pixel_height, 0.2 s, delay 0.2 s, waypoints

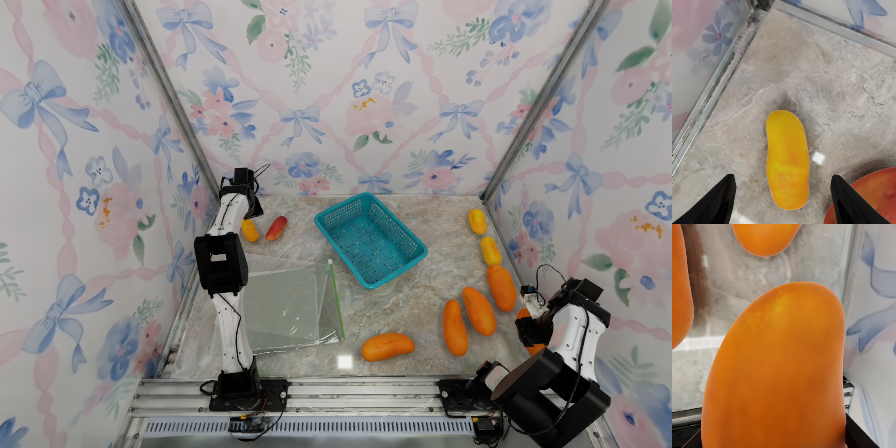R 545 782 238, 24 97 7, 97 -24 3, 68. L -340 770 671, -33 84 43, 87 9 48, 69. Camera 882, 0 78 63, 100 0 0

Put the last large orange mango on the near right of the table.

R536335097504502496495 L244214113500500500501
